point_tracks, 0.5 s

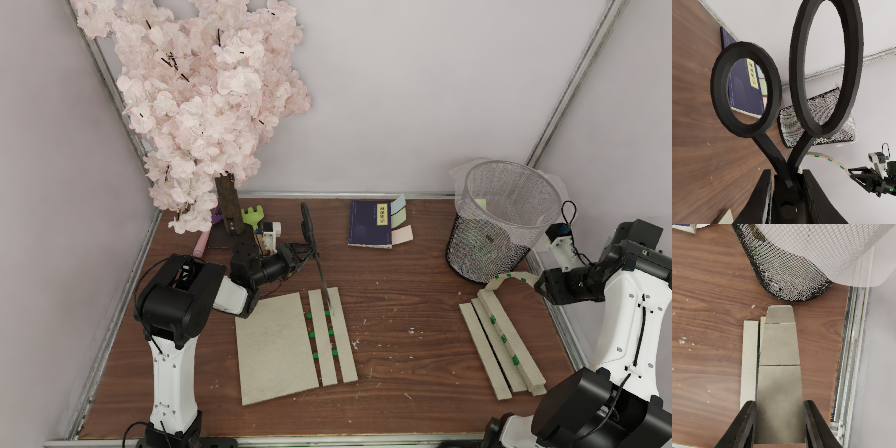R 433 128 777, -11 22 97, 98 -14 14, 32. L -64 66 970, 81 -36 46, 26 -47 -84, 22. Camera 888, 2 -66 -75
0: (592.7, 282.3, 0.661)
1: (536.1, 288.5, 0.773)
2: (559.1, 284.3, 0.781)
10: (269.0, 269.1, 0.916)
11: (312.8, 246.3, 0.953)
12: (309.3, 253.2, 0.988)

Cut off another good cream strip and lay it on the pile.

0: (598.3, 327.5, 0.657)
1: (546.3, 326.0, 0.771)
2: (554.9, 323.9, 0.774)
10: (265.7, 267.9, 0.933)
11: (306.4, 246.6, 0.987)
12: (304.4, 249.8, 1.003)
